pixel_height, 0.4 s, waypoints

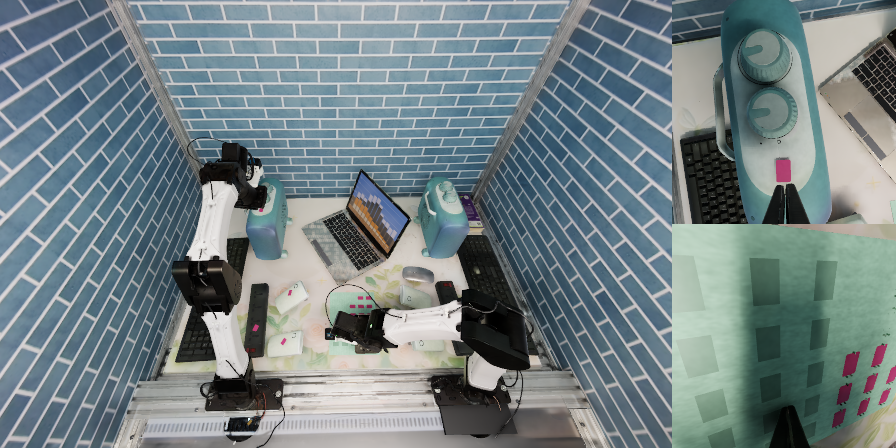R 82 869 295, -4 92 40, -2 -40 92, 0. L -243 620 603, 8 87 48, 99 -1 -14, 0. Camera 884, 0 77 64, 100 0 0

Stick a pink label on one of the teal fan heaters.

R363333008497500499500 L257203274502501501500
